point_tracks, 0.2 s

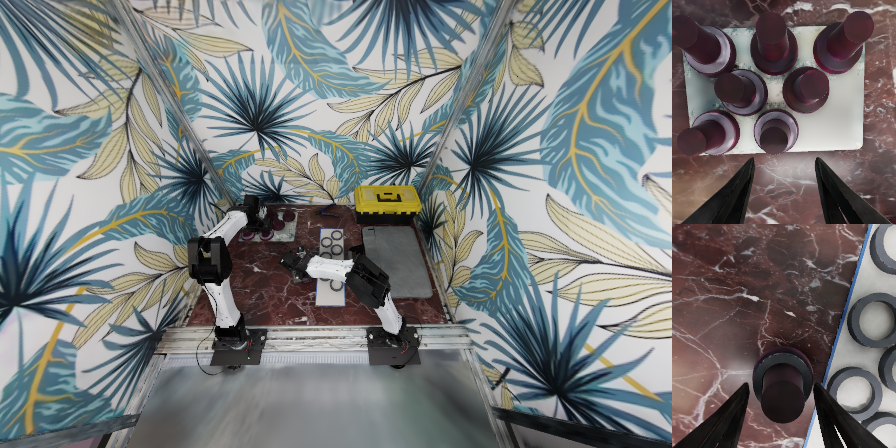R -144 233 892, -12 28 95, 96 -20 18, 65. L -371 26 978, 0 29 96, 100 1 -1, 60. Camera 888, 2 -62 -79
0: (304.5, 272.3, 0.778)
1: (296.6, 275.4, 0.885)
2: (314.5, 271.1, 0.900)
10: (254.8, 222.1, 0.863)
11: (272.1, 229.1, 0.978)
12: (256.7, 228.9, 0.978)

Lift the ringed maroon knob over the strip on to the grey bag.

0: (304.5, 272.3, 0.778)
1: (296.7, 275.4, 0.885)
2: (314.3, 271.2, 0.900)
10: (253.6, 221.3, 0.871)
11: (271.7, 228.0, 0.987)
12: (254.2, 227.7, 0.986)
